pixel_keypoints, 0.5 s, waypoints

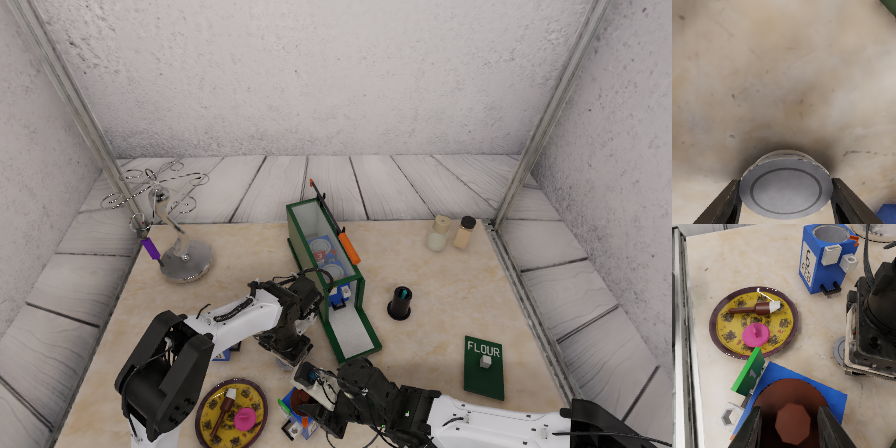R -56 342 705, -78 19 59, 34 -67 66, 39. L -115 317 861, -1 70 72, 83 40 -38, 59. Camera 863, 2 -69 -72

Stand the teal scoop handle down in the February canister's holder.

R540768440480784442492733451 L448661500459702509447690491
